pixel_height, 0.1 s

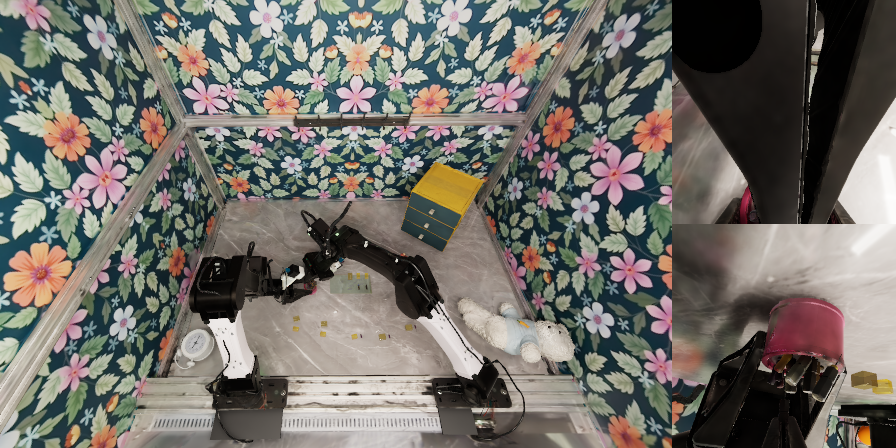R -108 836 431, -58 78 -23, 52 13 -84, 2. L -107 879 429, 92 35 20, 21 -1 -98, 45. Camera 906, -1 78 63, 100 1 0

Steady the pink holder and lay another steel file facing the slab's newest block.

R308279077496500511498 L308286027500500500494
